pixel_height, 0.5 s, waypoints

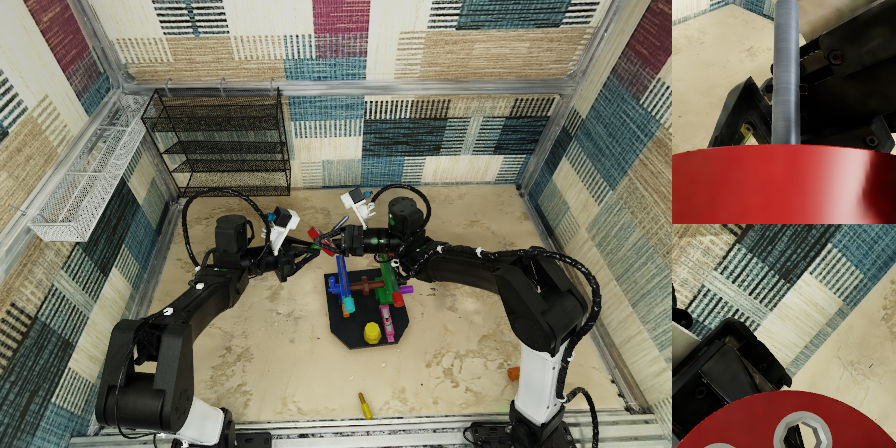R -33 648 512, -99 10 9, 13 77 63, 93. L -61 661 495, 90 23 38, 43 -23 -87, 22. Camera 872, -1 76 65, 100 1 0

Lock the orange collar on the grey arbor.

R330240227500500500501 L312250211501500499487
